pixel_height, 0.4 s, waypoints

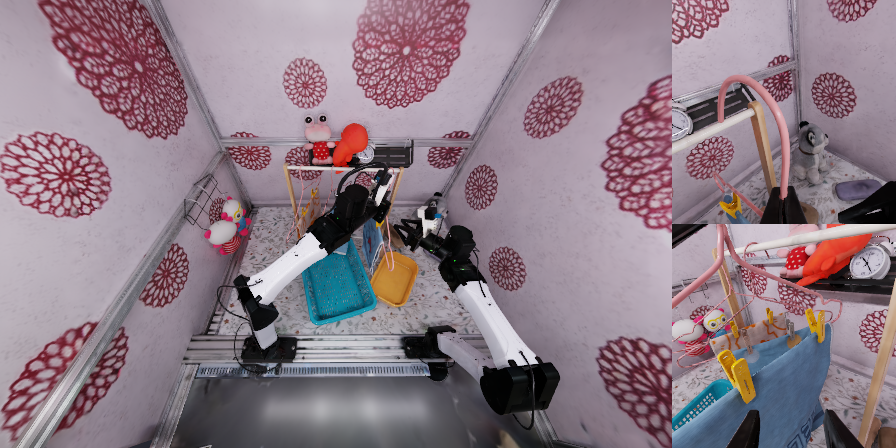R 226 537 435, -69 8 72, 73 13 67, 40. L 157 416 462, 69 8 72, 71 11 -70, 4. Camera 891, 0 77 63, 100 0 0

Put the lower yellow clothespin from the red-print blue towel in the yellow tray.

R394228381487495516499 L384190490504496495496
